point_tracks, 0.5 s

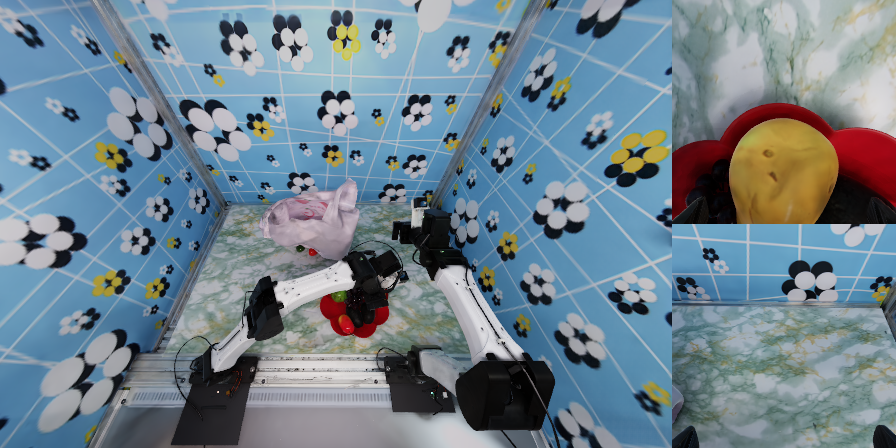R 253 3 702, -1 -35 94, 100 -1 0, 92. L 140 237 707, 32 51 80, 18 80 -58, 88. Camera 799, 0 -64 -77
0: (422.1, 239.2, 0.590)
1: (392.1, 225.0, 0.702)
2: (424.0, 224.7, 0.703)
10: (369.4, 281.7, 0.610)
11: (380.3, 306.9, 0.676)
12: (371.2, 276.6, 0.738)

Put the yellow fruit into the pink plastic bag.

0: (422.1, 239.2, 0.590)
1: (392.1, 225.0, 0.702)
2: (424.1, 224.7, 0.703)
10: (372.1, 285.5, 0.650)
11: (382.8, 309.2, 0.714)
12: (373.6, 280.0, 0.777)
